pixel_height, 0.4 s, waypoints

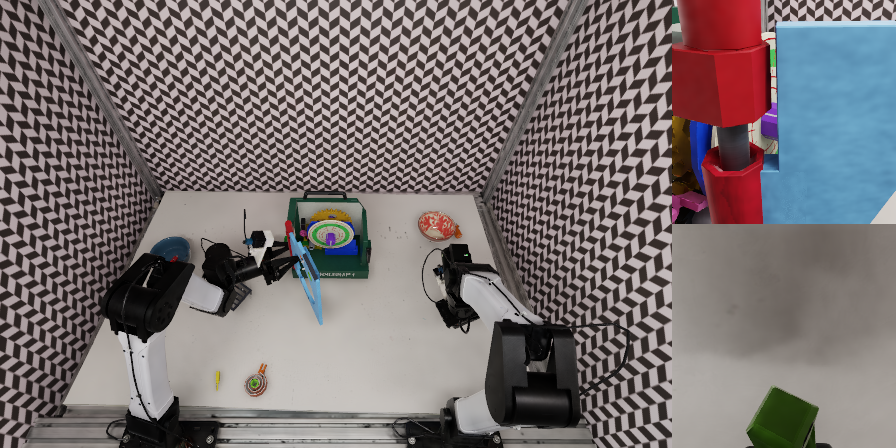R 317 808 362, 32 95 8, 90 -33 28, 20. L -114 733 510, 91 -1 41, 41 -1 -91, 42. Camera 870, 0 77 64, 100 0 0

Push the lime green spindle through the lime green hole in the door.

R458326052462471506480 L292252137500500500458
